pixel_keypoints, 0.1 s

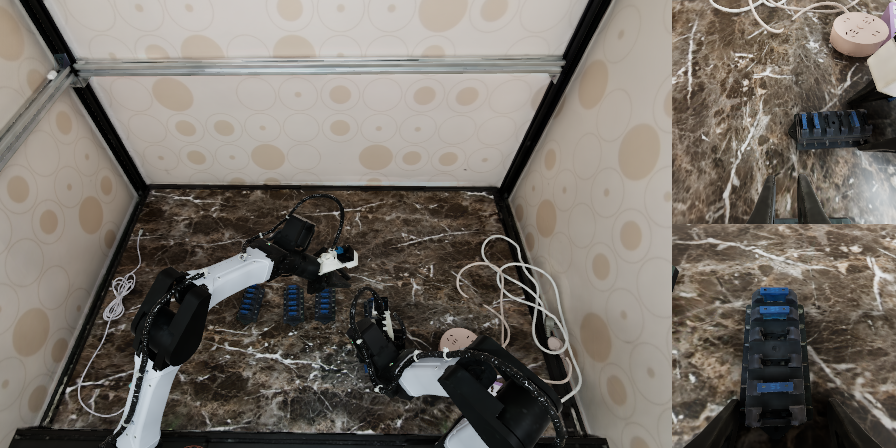R 104 265 952, 4 -12 99, 100 -2 -5, 64. L 23 140 962, 80 37 47, -2 80 -60, 15. Camera 929, -1 -62 -79

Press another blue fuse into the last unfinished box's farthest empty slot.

R545698475522662478561663479 L466563499508598494508576500
